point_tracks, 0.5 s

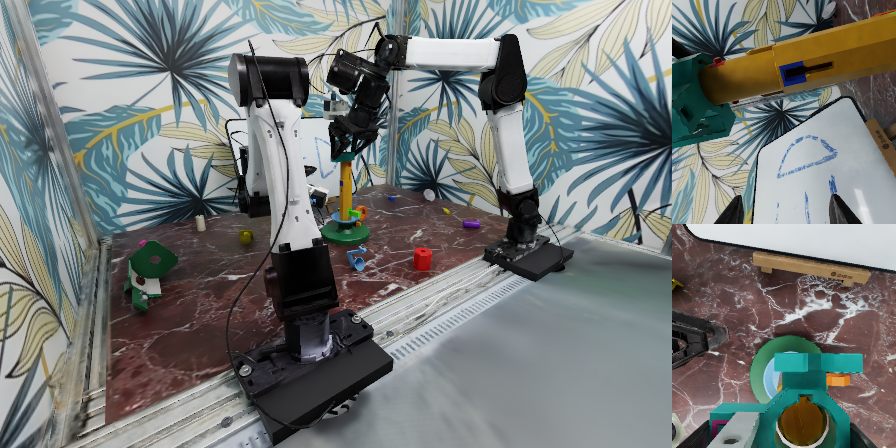R 23 -182 767, -34 68 65, 71 -27 65, 70. L -66 -121 785, 64 -30 71, -16 85 50, 46. Camera 349, 0 -93 -36
0: (363.5, 109.5, 0.690)
1: (332.2, 155.2, 0.738)
2: (356.4, 151.1, 0.797)
10: (274.9, 187.6, 0.700)
11: (309.4, 189.3, 0.802)
12: (312.4, 166.1, 0.769)

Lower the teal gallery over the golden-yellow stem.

0: (363.6, 112.2, 0.692)
1: (338.6, 156.8, 0.753)
2: (351.6, 154.5, 0.785)
